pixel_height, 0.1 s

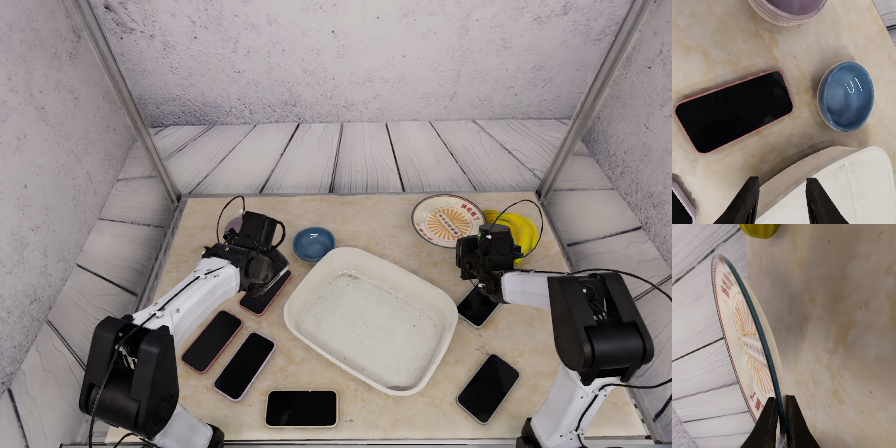R 298 799 622, -10 56 82, 6 83 -55, 4. L -167 752 522, 8 85 52, 72 -41 56, 33. Camera 885, -2 75 66, 100 2 0

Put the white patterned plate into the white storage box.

R459246100502500500496 L272272133500500500499
